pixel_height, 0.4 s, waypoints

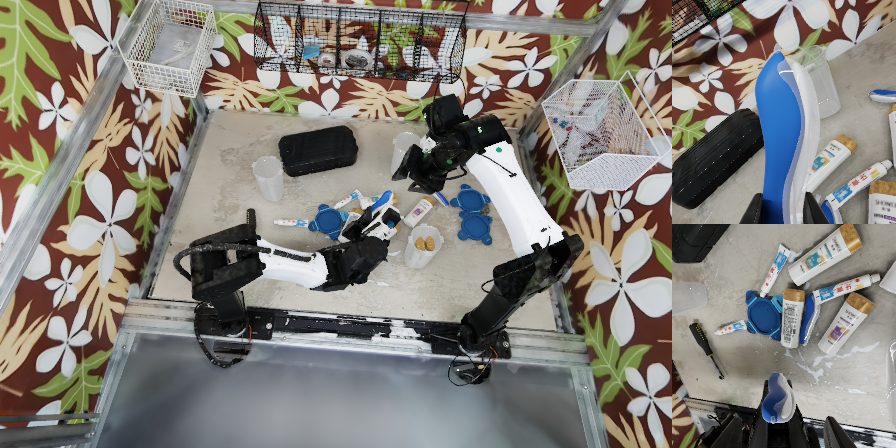R 170 678 472, -41 89 19, 84 45 -31, 47. L 104 766 437, 27 17 95, 83 46 -32, 22. Camera 944, 1 88 47, 100 -2 0

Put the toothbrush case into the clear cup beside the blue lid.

R401185265495498503501 L374212183500500498496
